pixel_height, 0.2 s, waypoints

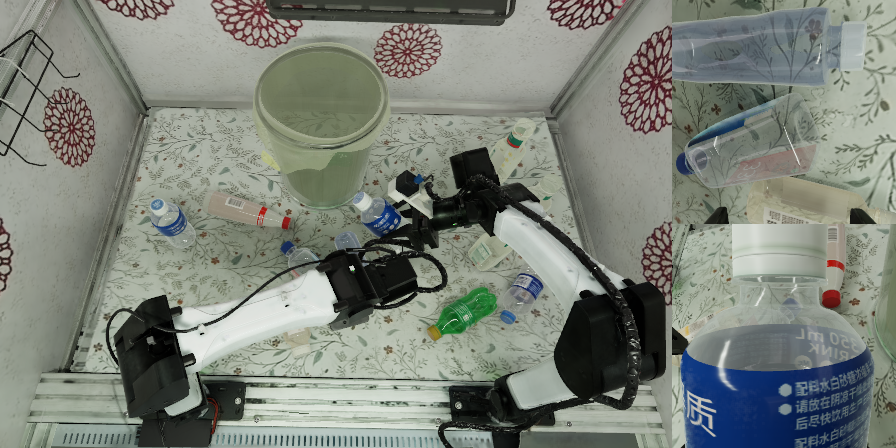R 115 686 334, -86 51 2, 14 20 97, 59. L 18 730 210, -7 95 32, 25 33 -91, 59. Camera 860, 2 90 44, 100 -2 0

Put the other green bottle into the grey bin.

R389226175500500500484 L362300126504495485499
